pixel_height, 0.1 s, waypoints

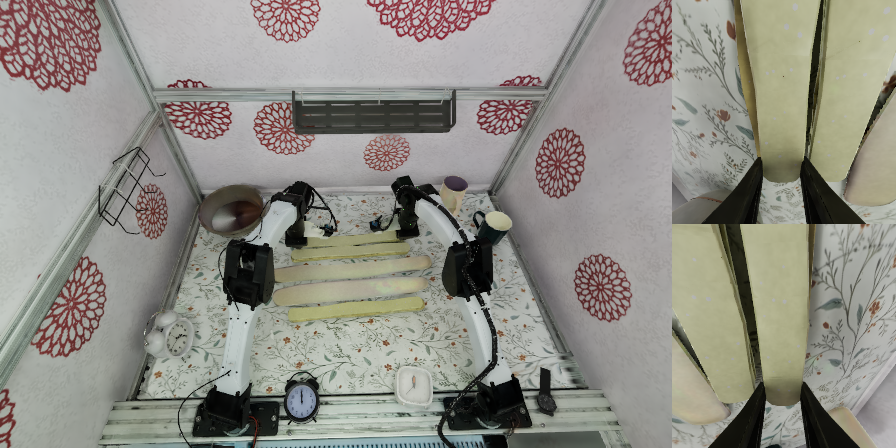R 226 848 654, 1 97 23, -9 -23 97, 35. L -126 851 621, -3 98 21, 5 21 -98, 35. Camera 892, 0 77 63, 100 0 0

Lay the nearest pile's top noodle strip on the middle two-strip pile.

R400232035501501503490 L297239035505499499489
